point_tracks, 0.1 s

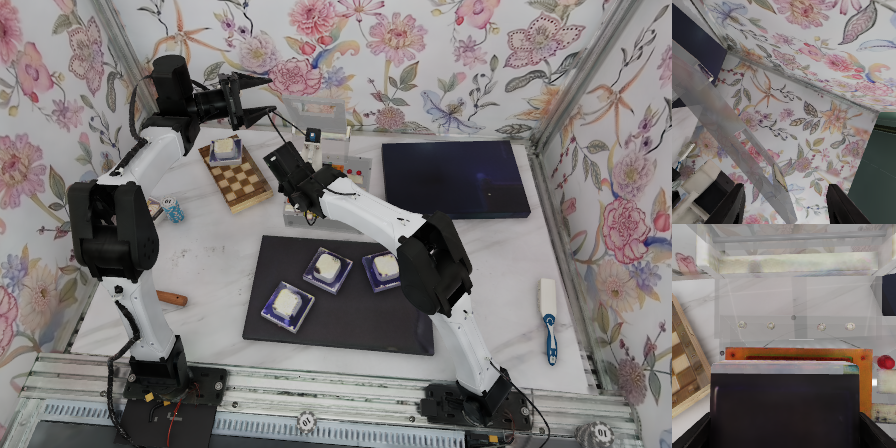R -57 -110 923, 3 -31 95, 99 12 1, 87. L -141 -266 820, 93 -26 25, -8 -83 -56, 54. Camera 865, 1 -55 -83
0: (306.6, 188.0, 0.809)
1: (288.9, 173.8, 0.923)
2: (334.4, 179.3, 0.924)
10: (208.8, 106.0, 0.789)
11: (264.4, 76.7, 0.799)
12: (270.7, 112.9, 0.840)

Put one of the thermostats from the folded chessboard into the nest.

0: (307.8, 187.2, 0.809)
1: (295.7, 173.1, 0.924)
2: (334.1, 177.6, 0.921)
10: (209.5, 107.3, 0.795)
11: (265.0, 78.7, 0.805)
12: (271.0, 114.9, 0.845)
